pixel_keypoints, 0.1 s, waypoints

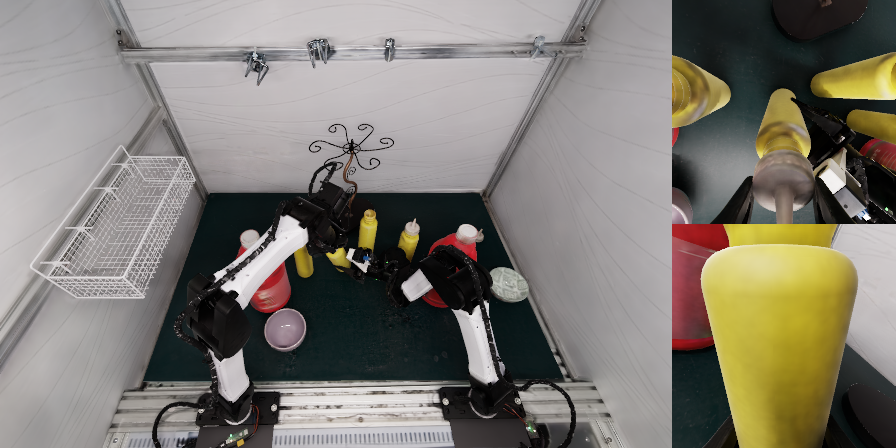R 16 111 951, -92 -25 30, 34 -89 31, 49. L -15 57 824, 16 29 94, 93 -36 -5, 42. Camera 880, 0 -64 -76

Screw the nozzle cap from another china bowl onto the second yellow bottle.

R541568501502565502508539498 L484518512504541500486530516
